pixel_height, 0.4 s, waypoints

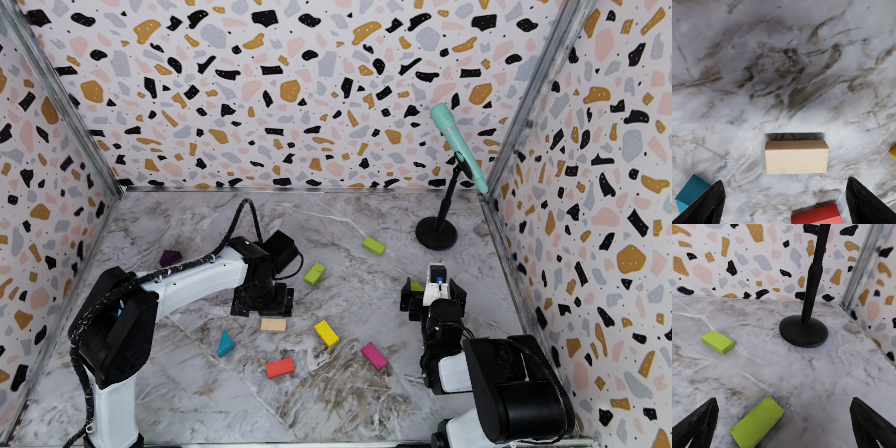R 238 790 484, 10 25 96, 99 -9 -8, 94. L -138 835 431, 1 100 9, 100 -1 -2, 83. Camera 897, 2 77 64, 100 -3 0

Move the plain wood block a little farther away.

L272316056490502501499
